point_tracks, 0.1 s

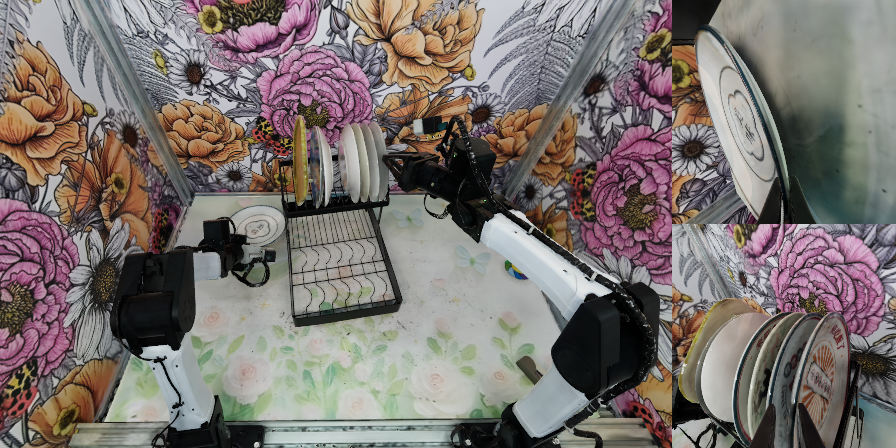R 120 -145 687, -69 -47 54, 71 -29 65, 15. L -274 71 938, 9 -9 99, -9 99 10, 6. Camera 794, 0 -65 -76
0: (437.2, 180.2, 0.621)
1: (385.5, 160.0, 0.675)
2: (394.8, 157.6, 0.698)
10: (228.5, 255.0, 0.819)
11: (245.5, 251.6, 0.940)
12: (246.0, 243.2, 0.937)

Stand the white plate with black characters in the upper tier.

0: (447.2, 191.7, 0.618)
1: (388.2, 175.5, 0.663)
2: (407.3, 170.3, 0.712)
10: (228.9, 255.8, 0.820)
11: (245.9, 252.0, 0.940)
12: (246.4, 245.5, 0.938)
